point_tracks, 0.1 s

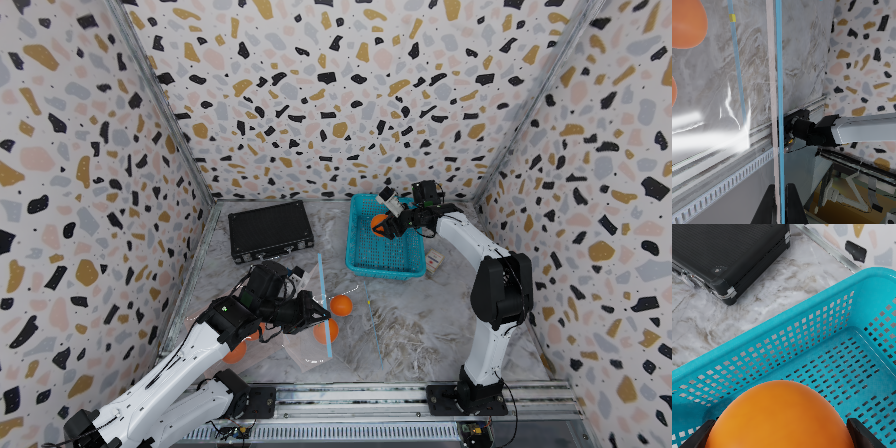R 150 -4 921, -65 10 75, 58 -57 58, 71. L -26 220 667, 81 27 52, 56 -58 -59, 3. Camera 882, 2 -64 -77
0: (412.5, 218.4, 0.831)
1: (374.5, 230.7, 0.895)
2: (387.8, 215.1, 0.948)
10: (279.3, 310.5, 0.605)
11: (327.8, 313.9, 0.661)
12: (322.6, 317.6, 0.674)

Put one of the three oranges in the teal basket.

0: (409.5, 215.0, 0.865)
1: (374.6, 224.5, 0.939)
2: (387.9, 212.8, 0.982)
10: (279.3, 310.5, 0.605)
11: (327.5, 314.1, 0.661)
12: (323.0, 317.3, 0.673)
